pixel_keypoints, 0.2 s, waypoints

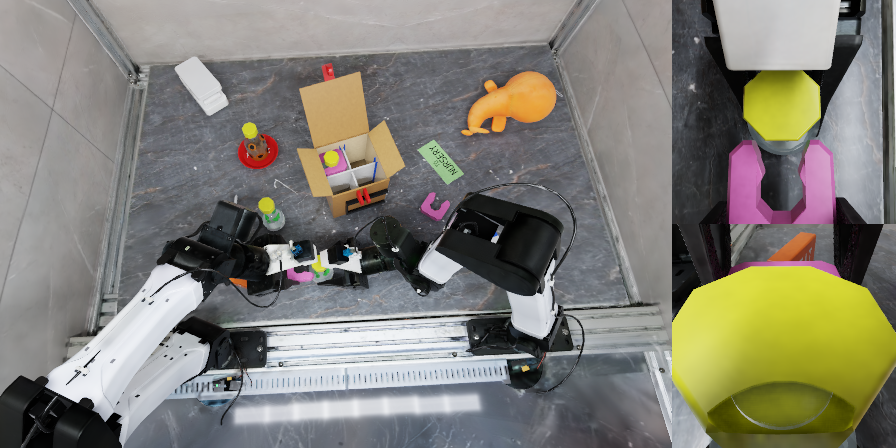R -29 102 794, -92 24 30, -13 -93 34, 50. L -90 89 736, 58 19 79, 14 93 -33, 54. Camera 804, -2 -34 -94

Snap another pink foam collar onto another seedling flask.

R540554501488580509486562491 L412557500459579509457554491
